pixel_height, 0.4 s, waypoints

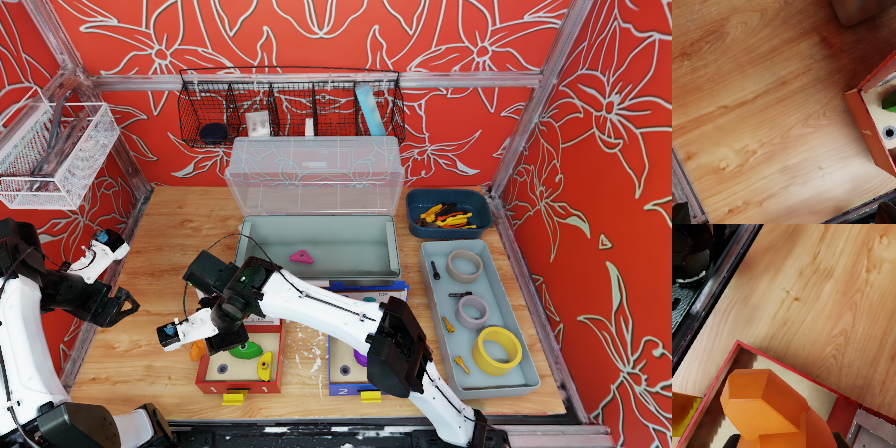R -260 711 297, -54 83 -12, -45 -17 88, 38. L -429 621 345, 16 91 39, 91 2 -42, 95. Camera 877, -1 76 64, 100 1 0

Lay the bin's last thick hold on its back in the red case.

R215348130504497484485 L114299255499500499501
